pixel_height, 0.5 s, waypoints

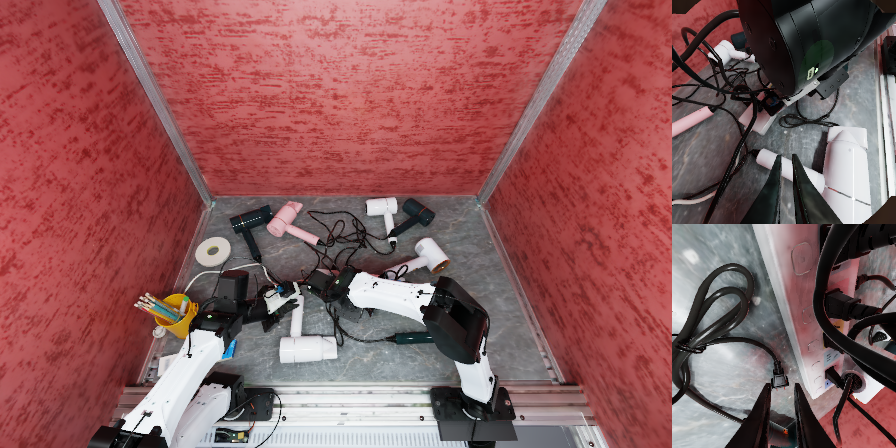R 68 816 346, 26 90 35, 36 -42 83, 24. L -115 737 308, 74 56 38, 39 10 -91, 13. Camera 877, 0 78 62, 100 0 0

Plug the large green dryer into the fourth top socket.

R361305055469488488501 L294304140500500500499
